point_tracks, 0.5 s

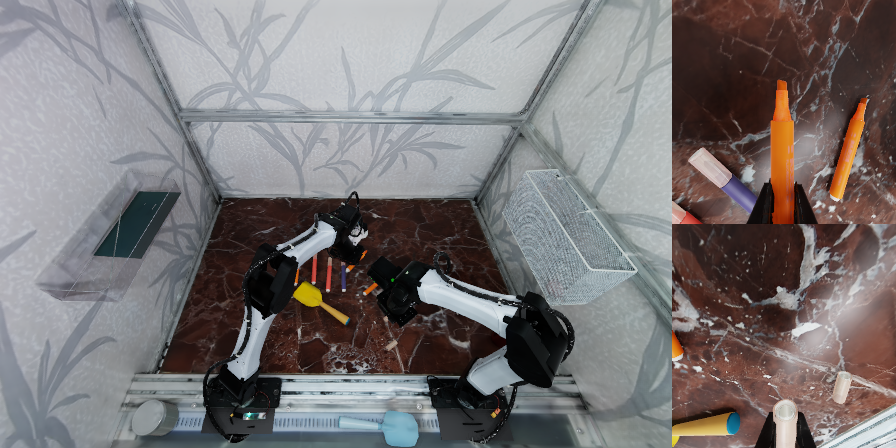R 161 274 820, -6 61 79, 58 67 -47, 14. L 65 130 951, 37 53 76, 78 27 -56, 14. Camera 884, 1 -63 -78
0: (399.8, 300.0, 0.725)
1: (386.2, 311.3, 0.828)
2: (393.7, 320.5, 0.812)
10: (342.6, 245.2, 0.860)
11: (358.7, 263.2, 0.942)
12: (350.7, 259.9, 0.961)

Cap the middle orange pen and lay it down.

0: (395.9, 277.2, 0.775)
1: (379.5, 290.4, 0.874)
2: (383.9, 295.3, 0.868)
10: (332.0, 251.7, 0.828)
11: (353.7, 270.2, 0.899)
12: (349.0, 269.1, 0.912)
